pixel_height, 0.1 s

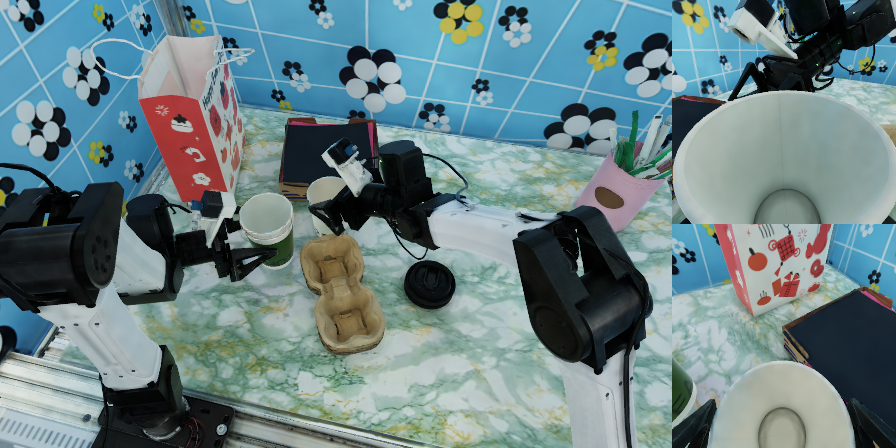R -14 617 537, -73 44 52, 59 1 81, 94. L -129 613 443, 95 7 30, 30 -2 -95, 79. Camera 728, -1 80 60, 100 1 0

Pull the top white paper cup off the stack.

R337189134500500500501 L264234115500500500498
